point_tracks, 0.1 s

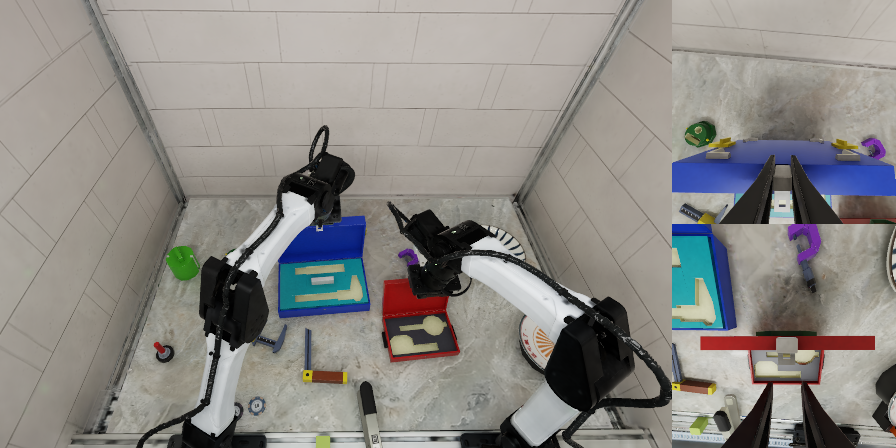R 207 157 838, -3 51 86, 99 -8 8, 28. L -45 -24 920, -6 11 99, 100 -7 7, 16. Camera 886, 1 -65 -76
0: (439.1, 270.9, 0.735)
1: (415.0, 292.4, 0.836)
2: (435.1, 290.5, 0.840)
10: (319.1, 207.5, 0.801)
11: (325.5, 214.1, 0.922)
12: (311.4, 215.0, 0.919)

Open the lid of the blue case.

0: (439.2, 270.9, 0.735)
1: (415.2, 292.4, 0.836)
2: (435.0, 290.5, 0.840)
10: (319.2, 203.6, 0.813)
11: (325.0, 210.4, 0.933)
12: (311.9, 211.1, 0.931)
